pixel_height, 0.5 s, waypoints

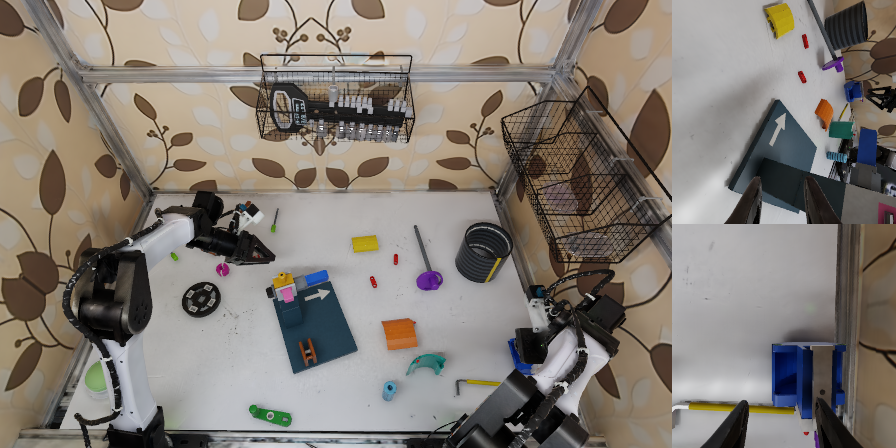R 397 793 305, 6 92 38, 100 -6 0, 46. L -184 776 521, 83 56 -1, 52 -78 -35, 28. Camera 901, -1 78 63, 100 2 0

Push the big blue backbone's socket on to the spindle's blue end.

R546349095485499507501 L267258124500500500501
